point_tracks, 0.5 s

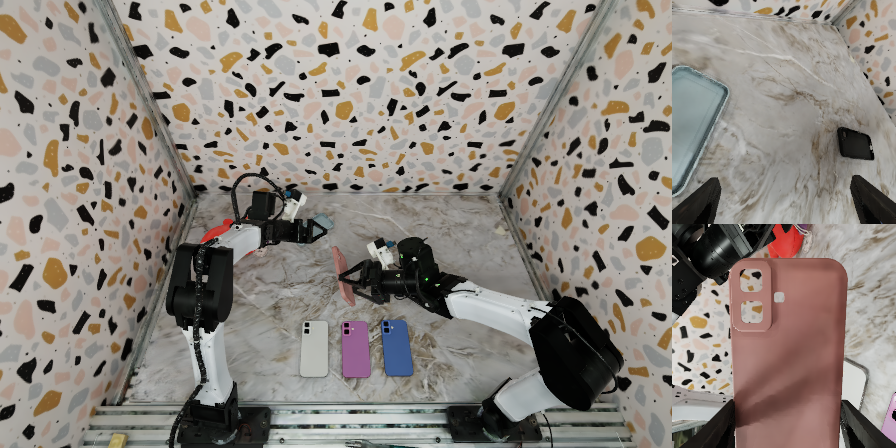R 35 146 820, -90 11 42, 41 54 74, 74. L -67 21 984, 75 3 66, 66 1 -75, 93. Camera 893, 1 -64 -77
0: (398.0, 281.9, 0.769)
1: (342.5, 275.4, 0.785)
2: (357.1, 291.0, 0.854)
10: (278.0, 230.0, 0.905)
11: (325.5, 231.5, 0.941)
12: (302.2, 230.5, 1.026)

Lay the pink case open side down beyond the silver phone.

0: (374.6, 281.2, 0.783)
1: (326.8, 281.9, 0.840)
2: (350.8, 292.6, 0.889)
10: (279.7, 220.4, 0.949)
11: (320.3, 234.9, 1.005)
12: (295.8, 225.0, 1.078)
